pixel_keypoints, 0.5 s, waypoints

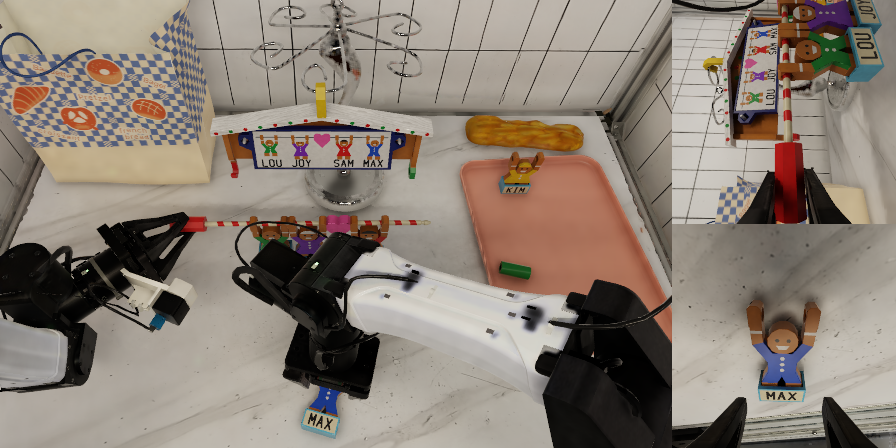R -8 210 642, -6 69 72, 97 21 -13, 56. L -210 4 668, 74 -56 38, 3 59 81, 20. Camera 714, 1 -56 -83

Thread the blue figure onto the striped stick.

R498680536465736532522761530 L266583500349511488345499512
